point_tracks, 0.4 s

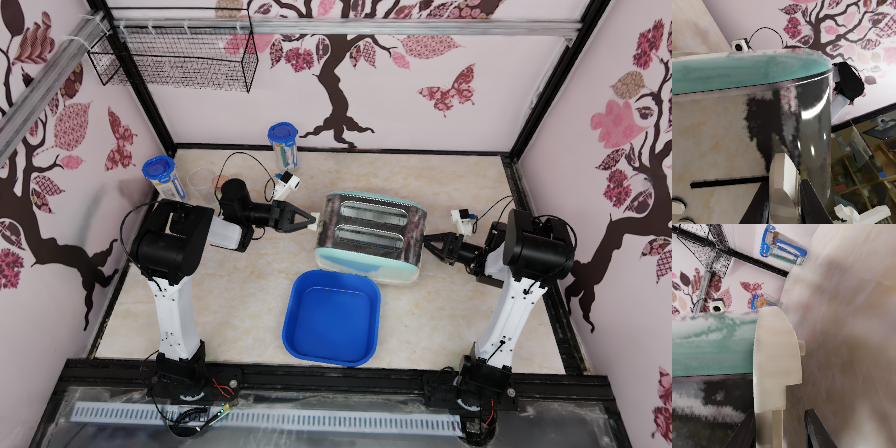R 238 45 981, -91 -29 29, 19 32 93, 32. L -60 -7 891, 99 12 -9, -7 -18 -98, 20. Camera 890, -1 -57 -82
0: (471.2, 255.1, 0.947)
1: (425.7, 238.1, 0.957)
2: (425.0, 243.5, 1.005)
10: (262.9, 214.9, 0.901)
11: (310.0, 219.4, 0.871)
12: (312.2, 222.4, 0.910)

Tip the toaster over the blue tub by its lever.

0: (470.3, 254.6, 0.943)
1: (424.4, 239.4, 0.970)
2: (424.3, 241.5, 0.989)
10: (263.2, 214.3, 0.899)
11: (310.9, 219.9, 0.879)
12: (312.0, 221.2, 0.899)
